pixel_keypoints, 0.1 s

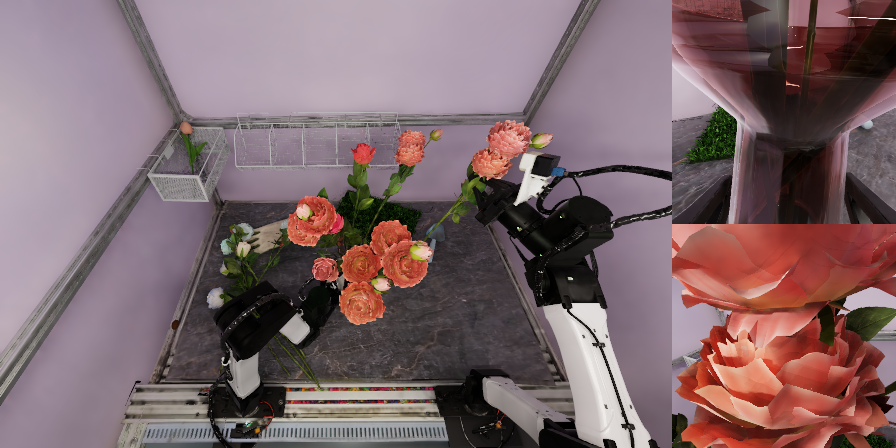R 284 -92 565, -52 -73 44, 81 -27 52, 2. L 40 143 872, 50 -63 60, 87 38 -32, 80. Camera 878, -1 -65 -76

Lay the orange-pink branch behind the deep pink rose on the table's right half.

R684497537633444560638442553 L493612500521574508505561493
